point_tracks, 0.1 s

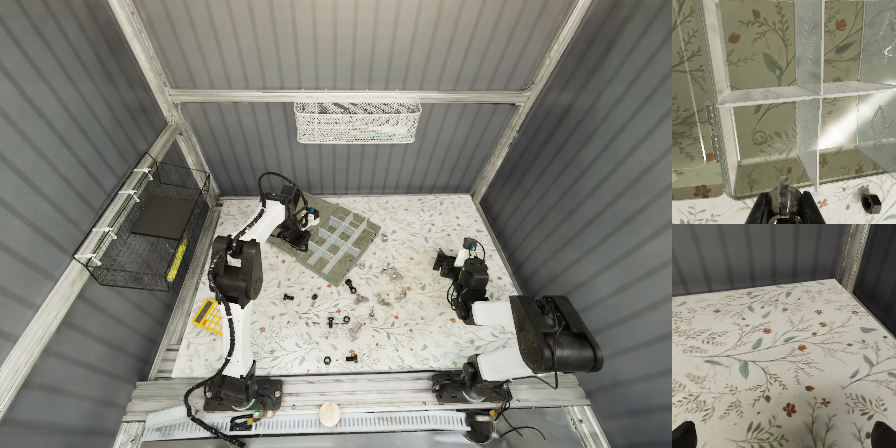R 393 99 907, 17 -54 82, 98 15 -11, 94. L -114 82 946, 27 58 77, 77 35 -53, 18. Camera 880, 0 -63 -77
0: (462.2, 279.5, 0.808)
1: (437.1, 251.0, 0.913)
2: (472.6, 256.7, 0.901)
10: (289.2, 228.1, 0.854)
11: (307.0, 250.0, 0.936)
12: (299.1, 245.6, 0.956)

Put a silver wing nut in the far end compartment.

0: (462.2, 279.4, 0.808)
1: (437.1, 251.0, 0.913)
2: (472.6, 256.7, 0.900)
10: (293.2, 234.1, 0.885)
11: (308.5, 252.6, 0.975)
12: (304.5, 250.3, 0.985)
